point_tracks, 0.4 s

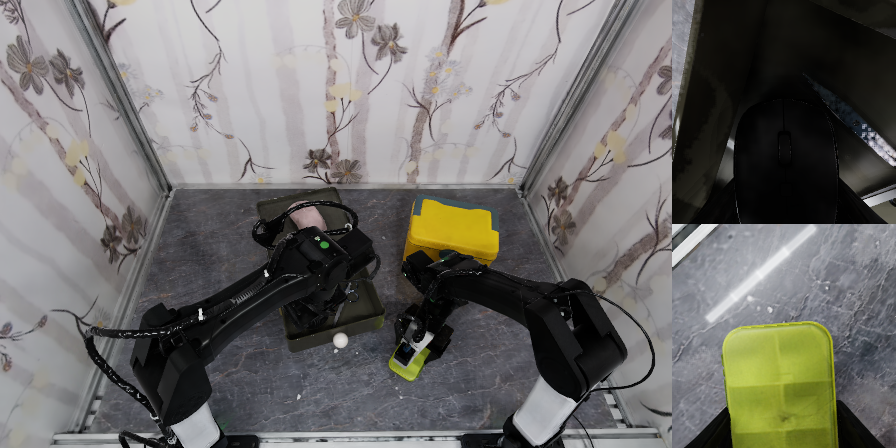R 174 282 855, -24 81 54, -77 -49 40, 67. L -51 175 769, -15 50 85, 78 -46 41, 60. Camera 886, 1 -63 -78
0: (433.5, 313.0, 0.791)
1: (430.5, 362.0, 0.838)
2: (397.3, 337.9, 0.873)
10: (317.6, 289.7, 0.667)
11: (326.8, 300.0, 0.786)
12: (294.5, 322.1, 0.753)

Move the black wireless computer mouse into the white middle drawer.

0: (433.6, 313.1, 0.791)
1: (427.4, 359.8, 0.841)
2: (400.4, 340.1, 0.869)
10: (314.0, 274.3, 0.619)
11: (325.7, 285.5, 0.737)
12: (297.8, 305.4, 0.715)
